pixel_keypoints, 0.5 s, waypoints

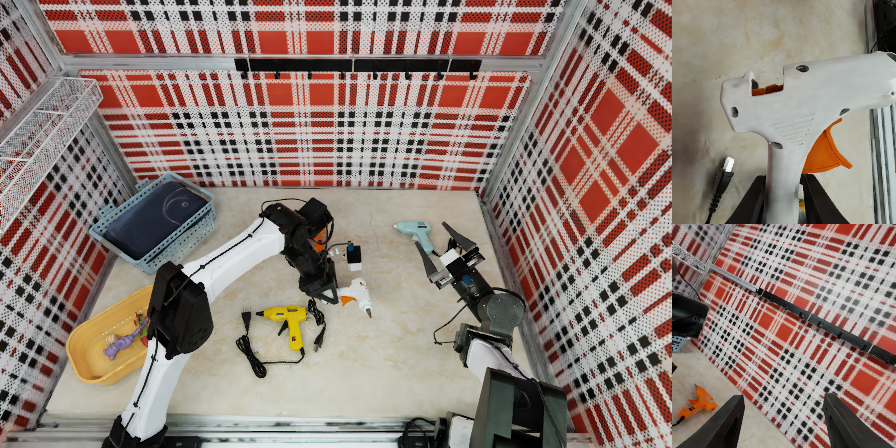R 194 27 740, -55 -80 24, 78 -60 -18, 58. L -7 162 859, 51 73 45, -1 53 -85, 26. Camera 894, 1 -64 -77

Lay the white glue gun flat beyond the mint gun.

R616599495557552481588509488 L449528474493579445493572423
